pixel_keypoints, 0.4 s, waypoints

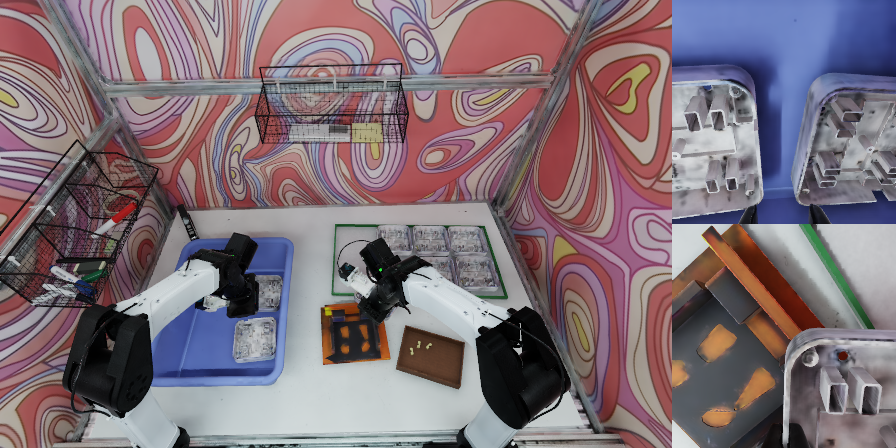R 84 208 852, -21 47 86, 61 -62 49, 2. L -212 212 883, 12 54 83, -11 -83 55, 26. Camera 873, -3 -66 -75

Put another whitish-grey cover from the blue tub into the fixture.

R551558560538578566543576556 L401596500418612498417634502
